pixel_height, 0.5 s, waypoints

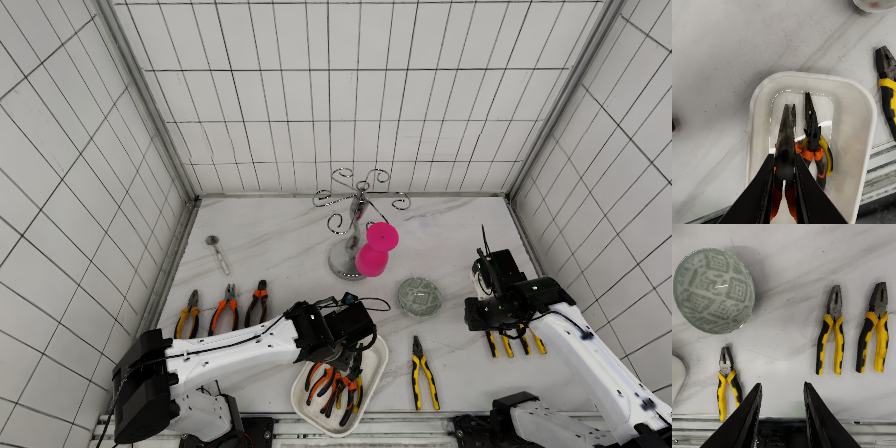R 322 748 344, 0 96 29, 100 0 0, 39. L -8 769 284, 13 95 29, 90 1 -43, 19. Camera 884, -1 76 65, 100 1 0

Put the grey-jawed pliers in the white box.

R477319137500501500501 L336352083487500497481
